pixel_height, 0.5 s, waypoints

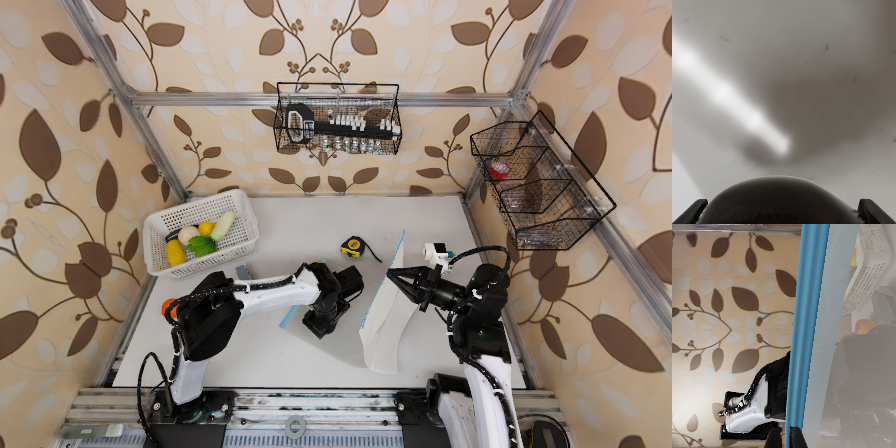R 120 568 321, -90 3 44, 3 100 -1, 4. L -28 835 318, 1 100 1, 68 -2 73, 73. Camera 882, 0 78 63, 100 1 0

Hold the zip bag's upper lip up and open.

R393274314500500500497 L328325031499499500496
